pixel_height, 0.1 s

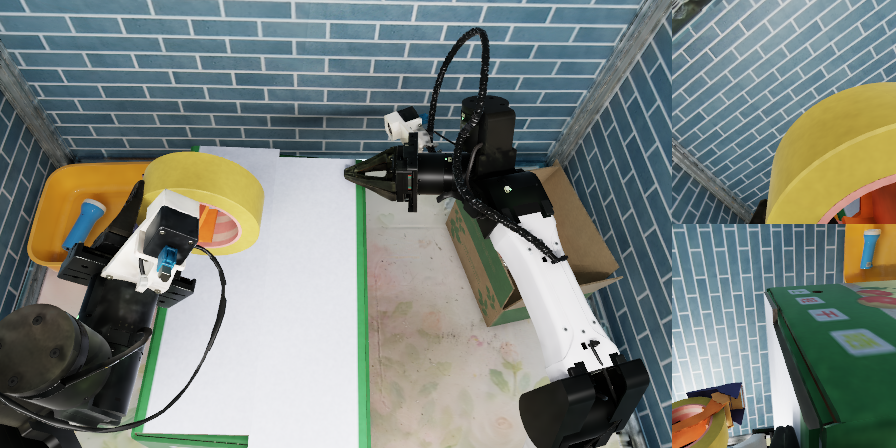R 47 564 428, -98 17 10, 17 99 -2, 0. L -159 405 272, 8 -5 100, 81 58 -4, 24. Camera 963, 3 85 52, 100 -4 0

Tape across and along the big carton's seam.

R352183369490503496500 L151209541503499496476
